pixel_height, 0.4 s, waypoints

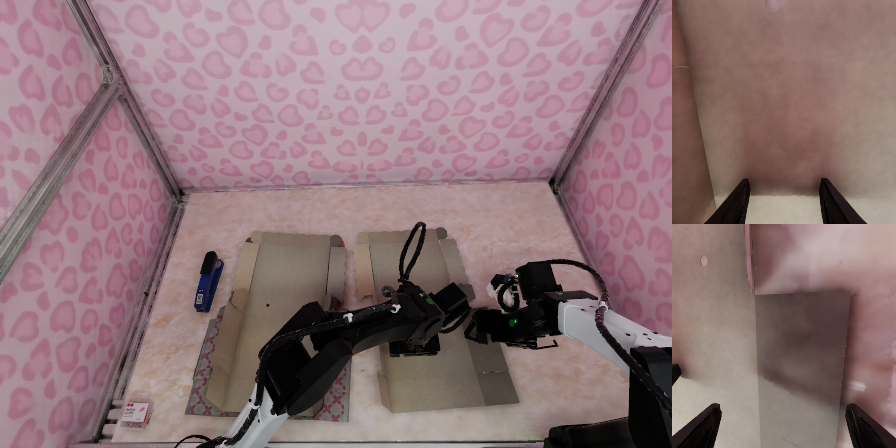R 292 863 368, -37 91 20, 93 37 5, 85. L 118 880 355, 0 98 18, 100 0 4, 48. Camera 897, -4 78 63, 100 5 0

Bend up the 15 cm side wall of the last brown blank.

R484334033502500502501 L407347005500500503501
